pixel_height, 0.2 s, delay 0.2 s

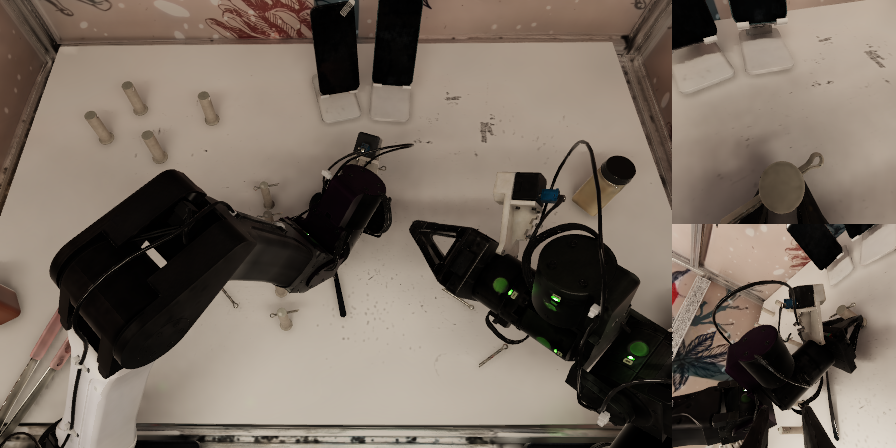R 101 508 240, -65 30 70, 56 81 17, 25. L 49 671 403, 33 52 79, 93 -3 -37, 19. Camera 700, -1 90 44, 100 1 0

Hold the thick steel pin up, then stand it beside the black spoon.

R426233192500500500501 L367185024502496502481
